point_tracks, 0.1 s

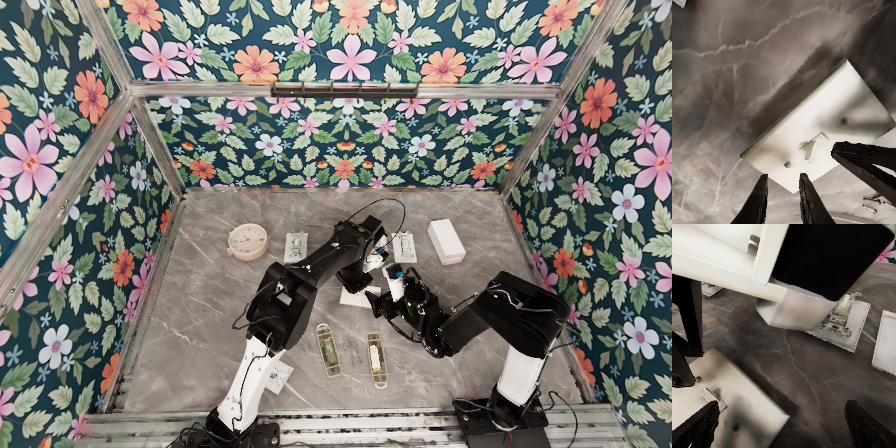R 129 175 977, -48 -35 81, 86 -39 34, 91. L 41 173 965, 0 59 80, 58 66 -49, 22. Camera 923, 2 -61 -79
0: (410.2, 310.2, 0.880)
1: (365.8, 295.9, 0.958)
2: (398.2, 277.9, 0.995)
10: (352.3, 265.0, 0.869)
11: (355.5, 292.5, 0.955)
12: (346.3, 281.1, 0.976)

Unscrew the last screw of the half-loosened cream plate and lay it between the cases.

0: (411.4, 313.6, 0.885)
1: (368.7, 301.3, 0.971)
2: (401.4, 283.7, 1.006)
10: (352.4, 269.6, 0.885)
11: (354.3, 297.5, 0.968)
12: (345.5, 286.4, 0.989)
